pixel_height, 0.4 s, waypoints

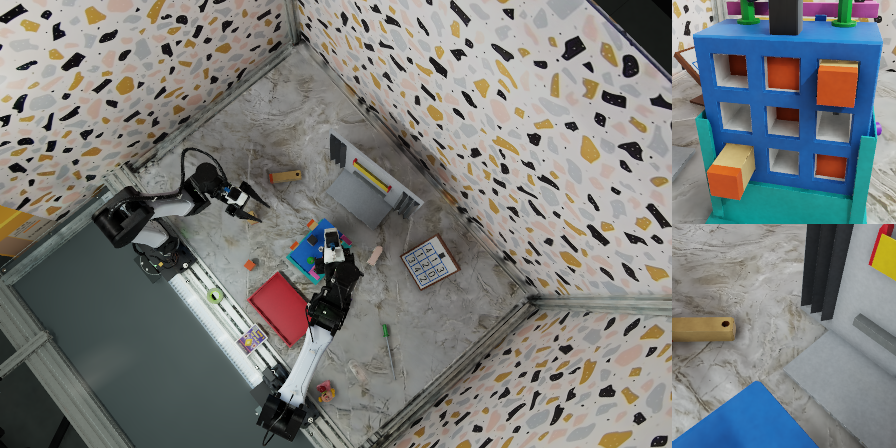R -9 1265 160, -10 47 88, 99 0 12, 10. L -209 1334 243, 87 4 -49, -49 0 -87, 43. Camera 1508, 0 99 16, 100 0 0

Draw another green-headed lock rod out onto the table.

R331238273496500502490 L262213173500500500501
